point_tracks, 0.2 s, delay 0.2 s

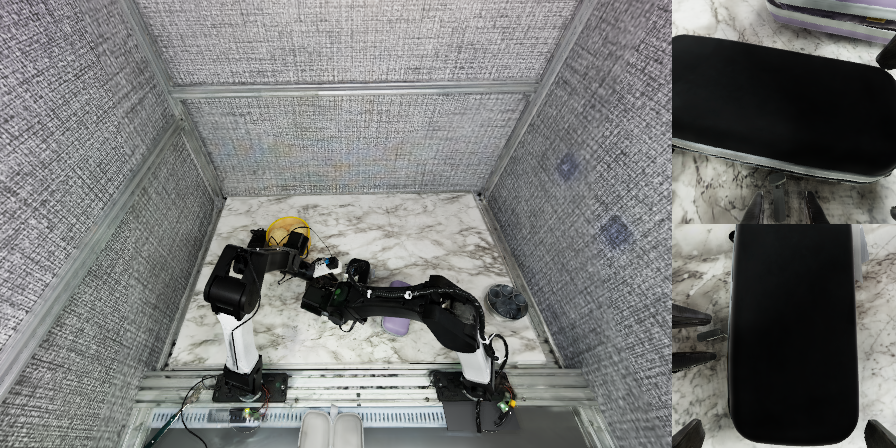R 38 243 881, 15 11 98, 96 20 -17, 92. L -7 200 943, 82 42 40, -7 75 -65, 22. Camera 885, -2 -64 -77
0: (343.3, 307.8, 0.763)
1: (331.0, 296.5, 0.891)
2: (365.5, 305.4, 0.871)
10: (303.4, 270.4, 0.896)
11: (333.5, 288.7, 0.930)
12: (334.5, 277.6, 0.957)

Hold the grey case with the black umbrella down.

0: (345.7, 305.7, 0.787)
1: (333.6, 295.3, 0.914)
2: (367.4, 303.4, 0.894)
